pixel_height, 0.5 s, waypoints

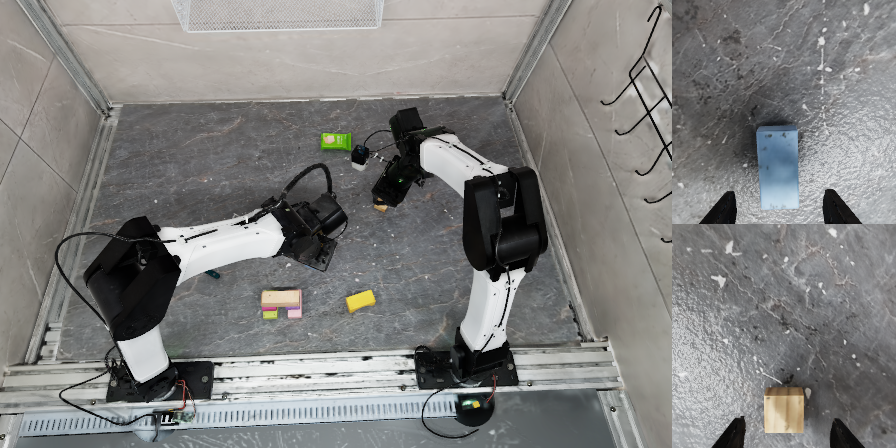R 120 810 512, -29 95 14, 47 1 88, 50. L -42 815 358, 11 96 26, 92 1 -40, 51. Camera 862, 1 88 47, 100 -1 0

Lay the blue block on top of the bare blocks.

R383193052500500500501 L315255016505495498501
